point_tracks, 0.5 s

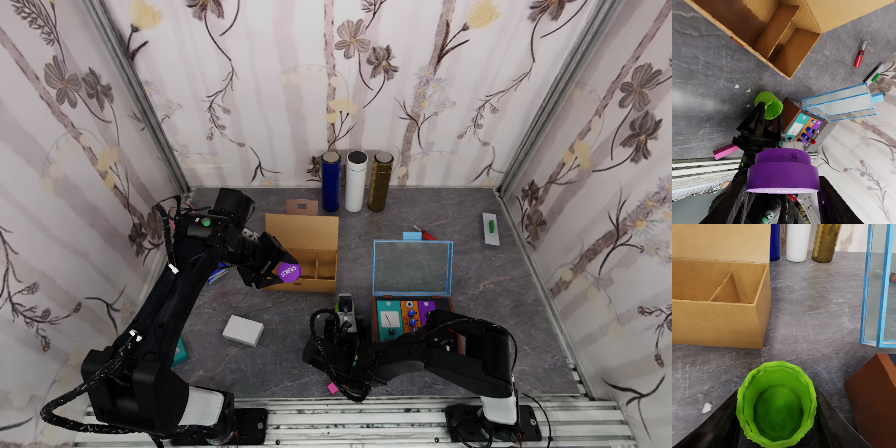R 22 234 881, 0 -48 88, 100 -1 0, 51. L -113 102 744, 59 38 72, 62 -78 -10, 51. Camera 882, 1 -62 -78
0: (345.8, 349.6, 0.775)
1: (331.0, 313.0, 0.881)
2: (358.0, 312.7, 0.880)
10: (243.1, 252.8, 0.658)
11: (295.0, 257.4, 0.741)
12: (275.8, 281.7, 0.748)

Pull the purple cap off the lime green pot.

0: (346.8, 352.3, 0.784)
1: (333.8, 315.7, 0.890)
2: (356.6, 315.5, 0.890)
10: (243.1, 252.8, 0.658)
11: (293.8, 259.0, 0.741)
12: (276.9, 280.4, 0.747)
